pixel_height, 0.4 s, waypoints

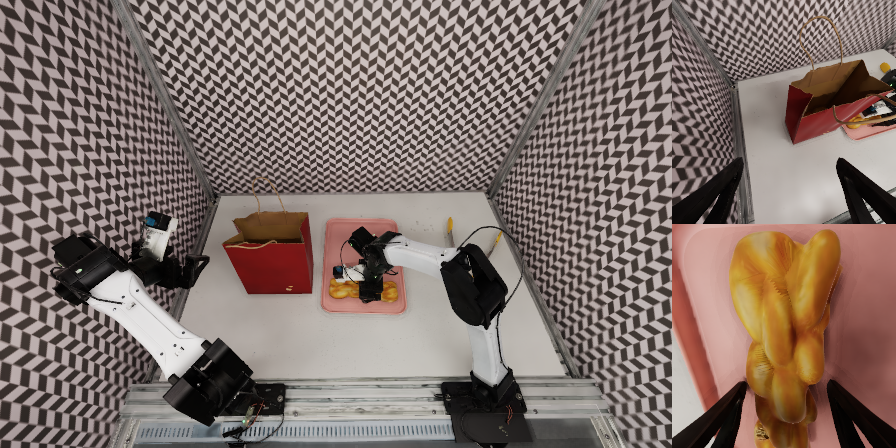R 82 860 434, -16 99 0, 5 0 100, 84. L -346 559 366, 26 60 76, 95 -2 -31, 93. Camera 879, -1 78 63, 100 1 0

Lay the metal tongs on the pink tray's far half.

R371278083501503500501 L186255320500500500501
